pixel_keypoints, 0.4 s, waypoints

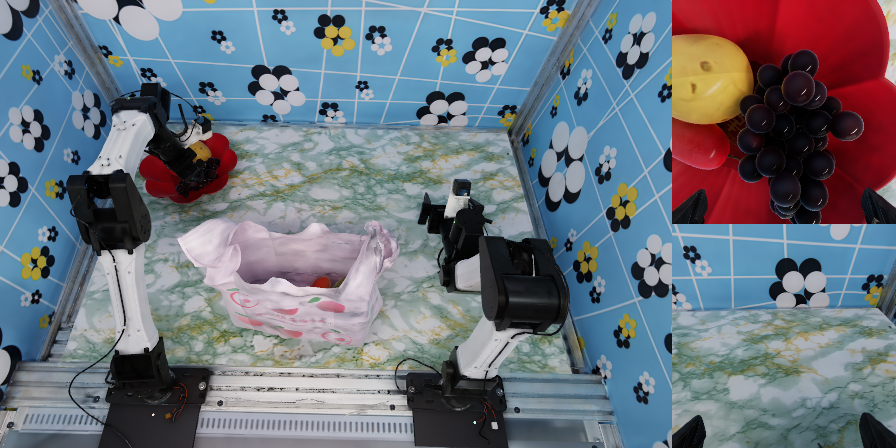R 267 -60 971, 4 -70 71, 100 5 -1, 92. L -379 -143 1025, 8 33 94, 77 58 -27, 92. Camera 900, 1 -52 -86

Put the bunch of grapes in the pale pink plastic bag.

L342393550376442547348408544
